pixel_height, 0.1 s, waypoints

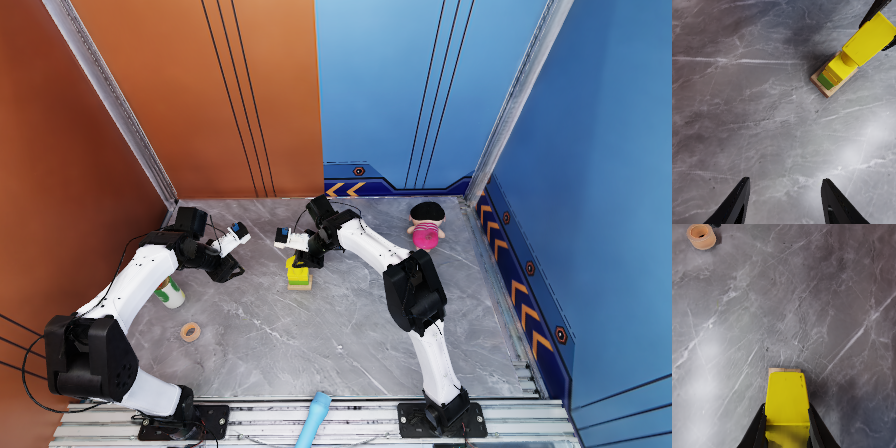R -121 766 511, -64 77 3, 2 -2 100, 28. L -288 736 475, 35 87 34, 69 0 -72, 53. Camera 899, -1 76 65, 100 1 0

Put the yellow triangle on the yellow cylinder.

R297262127499500500525 L235266162500501500501
